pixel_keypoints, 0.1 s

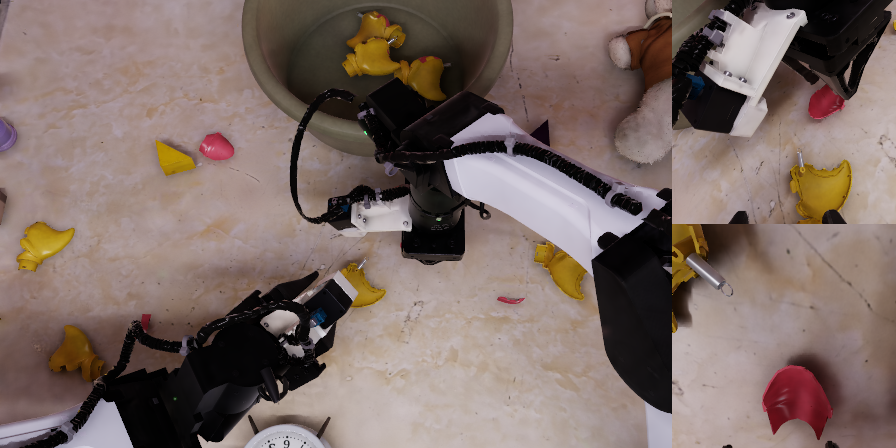R 111 20 855, 6 40 92, 6 -92 39, 43. L -17 76 769, 55 -51 66, 66 75 3, 36. Camera 850, -4 -39 -92

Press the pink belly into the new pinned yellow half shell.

R600460500592565499593486501 L419718544498642545468591544
